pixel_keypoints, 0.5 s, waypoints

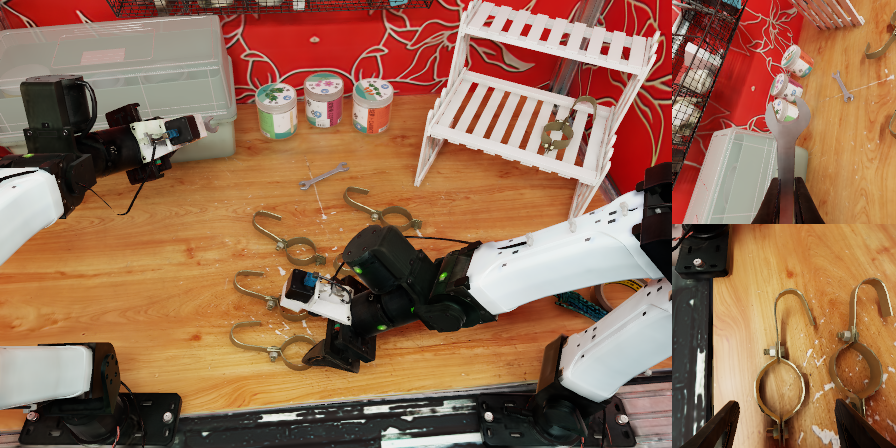R -31 156 724, -72 39 57, 10 -75 65, 69. L -226 -133 755, 55 -34 76, 27 94 22, 10. Camera 708, 1 -65 -76

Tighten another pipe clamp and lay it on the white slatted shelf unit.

R532623492461713479466622485 L275393500350375498345355502
